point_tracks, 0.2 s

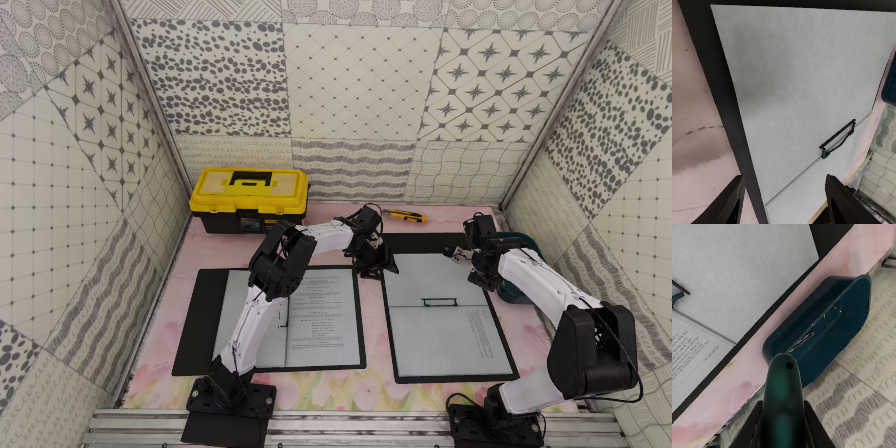R 414 132 902, 45 29 84, 46 -89 5, 26. L 152 148 1013, 62 58 53, 78 -38 -49, 59. Camera 902, 3 -67 -75
0: (487.7, 265.4, 0.801)
1: (487.2, 281.3, 0.901)
2: (494.8, 265.8, 0.903)
10: (363.9, 251.9, 0.949)
11: (398.3, 269.1, 0.994)
12: (375.6, 277.3, 1.033)

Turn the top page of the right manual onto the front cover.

0: (504.1, 267.4, 0.795)
1: (506.5, 278.9, 0.893)
2: (509.4, 272.0, 0.894)
10: (366.6, 250.1, 0.907)
11: (406.3, 262.8, 0.947)
12: (381.8, 272.8, 0.996)
